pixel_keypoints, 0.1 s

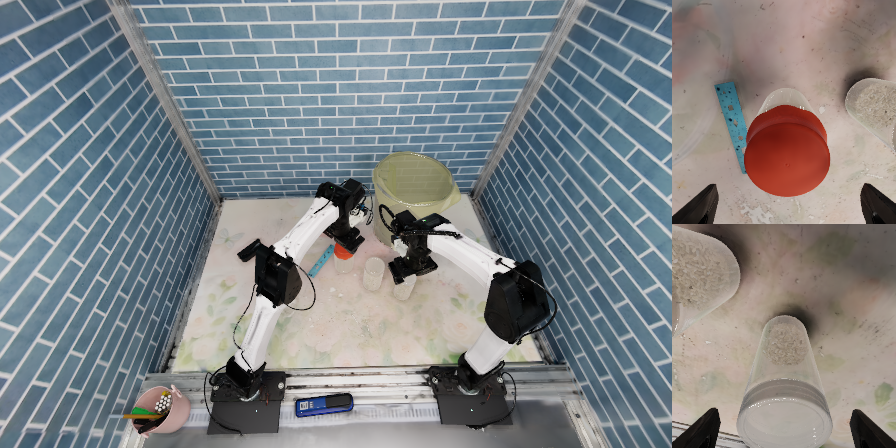R 228 166 865, 2 64 77, 93 -29 21, 84. L 23 63 905, 10 55 83, 73 52 -44, 91. Camera 903, -1 -63 -78

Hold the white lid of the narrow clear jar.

R580548500559587501585572499 L502495476521541477493510483
